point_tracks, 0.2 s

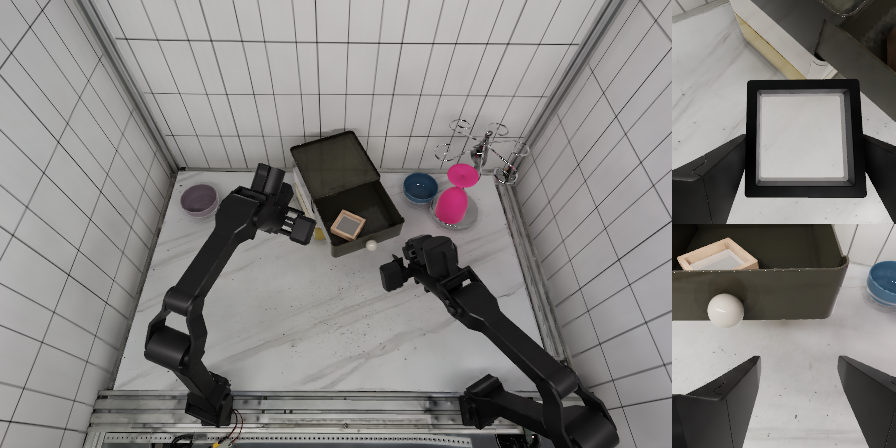R 168 75 908, -32 -30 90, 93 -31 22, 49. L -127 -6 913, 18 6 98, 92 34 -19, 67. Camera 992, 0 -54 -84
0: (431.6, 275.5, 0.800)
1: (392.0, 259.2, 0.900)
2: (417.1, 250.0, 0.915)
10: (266.5, 218.1, 0.796)
11: (300.4, 227.8, 0.905)
12: (268.7, 215.8, 0.922)

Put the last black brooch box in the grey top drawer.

0: (431.6, 275.6, 0.800)
1: (391.9, 259.3, 0.900)
2: (417.1, 250.0, 0.915)
10: (291.3, 209.7, 0.779)
11: (322.9, 220.2, 0.888)
12: (293.0, 207.9, 0.905)
